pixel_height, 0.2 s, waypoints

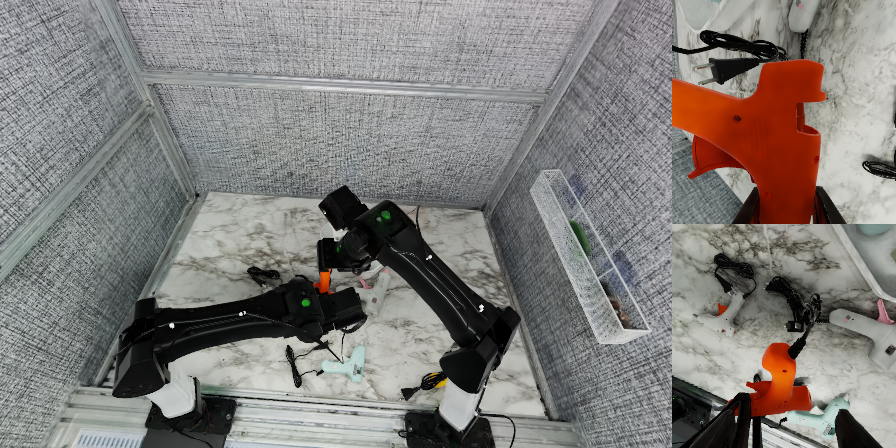R 7 603 392, -30 92 26, 95 26 19, 59. L -52 692 330, -9 81 59, 24 59 -77, 30. Camera 879, 2 76 65, 100 -2 0

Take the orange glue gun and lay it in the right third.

R330270252499501500499 L308306187500500500470
